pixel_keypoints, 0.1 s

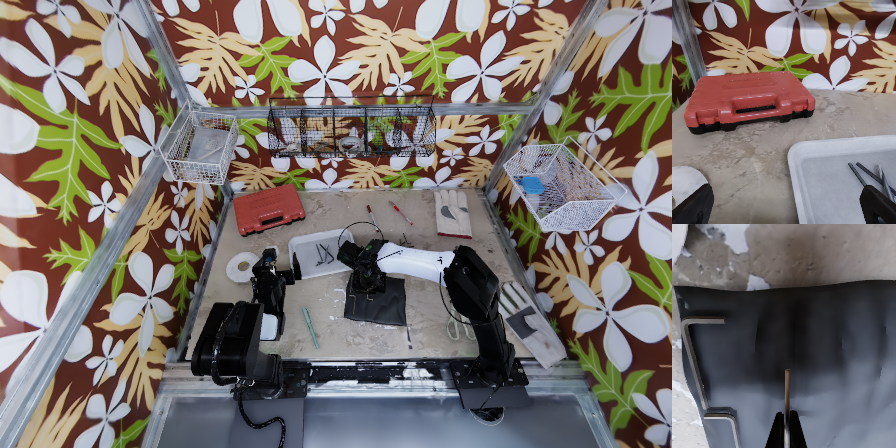R 105 224 906, 5 58 81, 99 9 -12, 2. L -183 109 888, -6 -67 74, 100 -8 0, 94. Camera 892, -2 -61 -79

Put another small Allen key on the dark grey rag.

R530591446524614451528614453 L440596500
